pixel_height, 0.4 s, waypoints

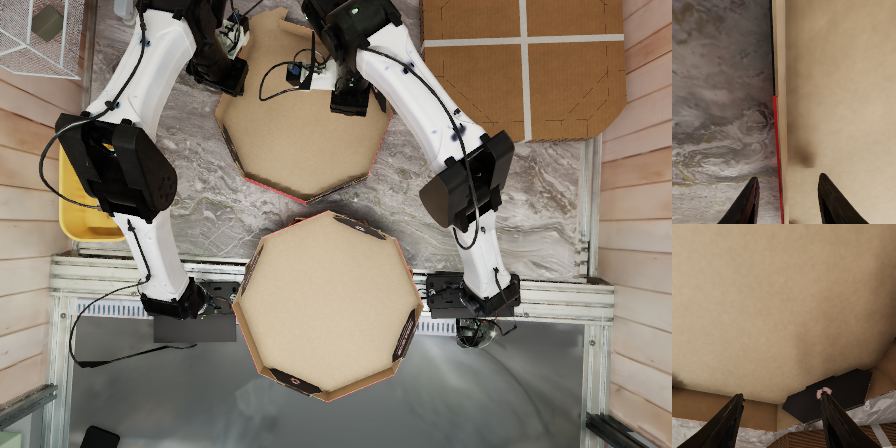R 26 659 265, 0 100 2, 12 -2 99, 60. L -230 712 308, -1 100 -1, 93 1 -38, 42. Camera 739, 0 100 2, 100 0 0

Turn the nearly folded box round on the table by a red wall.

R350097081500500500501 L231086028501500500458
